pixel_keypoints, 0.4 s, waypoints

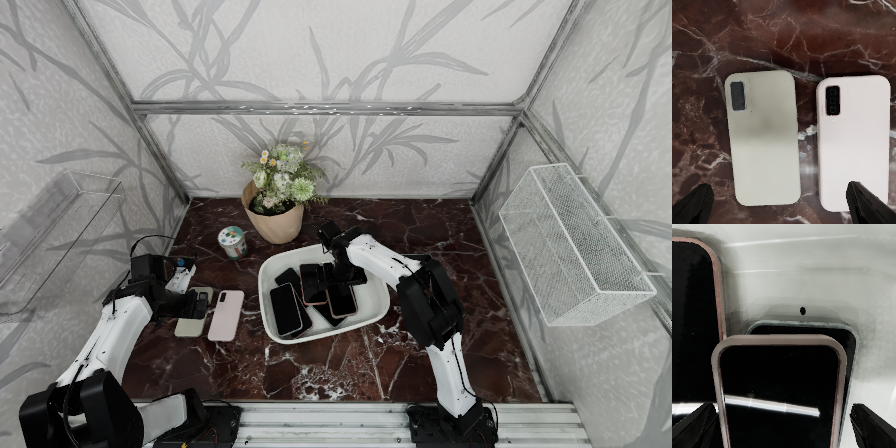R 9 183 886, -11 58 81, 97 -10 20, 88. L -400 222 795, -1 32 95, 100 6 -1, 87. Camera 847, 0 -62 -78

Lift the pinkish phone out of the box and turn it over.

R507562503484594501521586504 L330610469376616475332614472
